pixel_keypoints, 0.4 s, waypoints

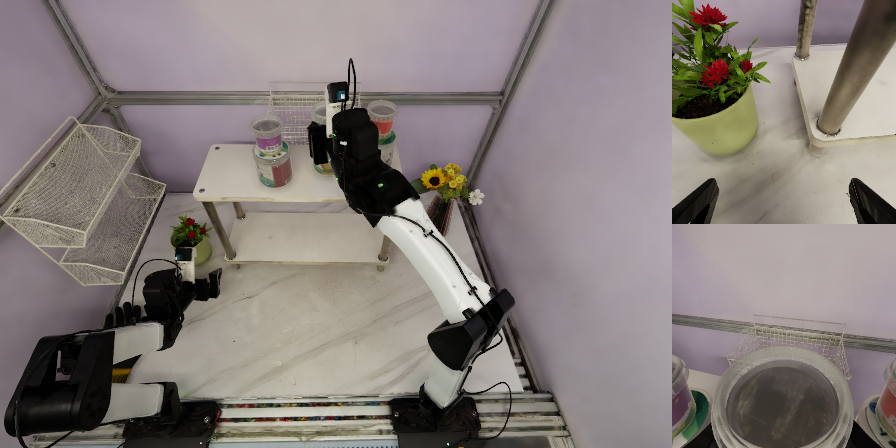R -14 -205 669, -24 -68 69, 97 -19 15, 58. L -372 131 907, 9 -42 90, 99 8 -6, 91. Camera 885, 1 -64 -77

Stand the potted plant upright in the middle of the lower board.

R501392545478348545510344536 L346610528380561527337568506
